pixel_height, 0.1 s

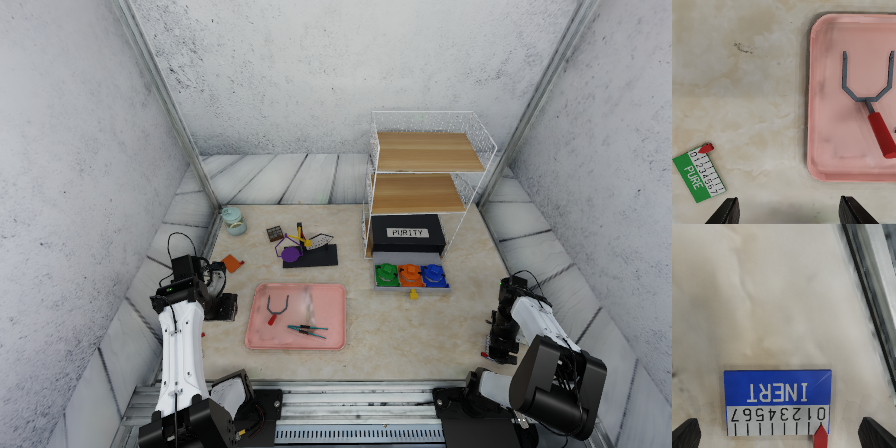R 474 848 275, 23 97 -11, -41 -1 -91, 92. L -311 733 330, 0 95 32, 100 -1 1, 57. Camera 890, 0 75 66, 100 0 0

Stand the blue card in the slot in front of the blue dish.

R501347029500499500501 L224310157500500500499
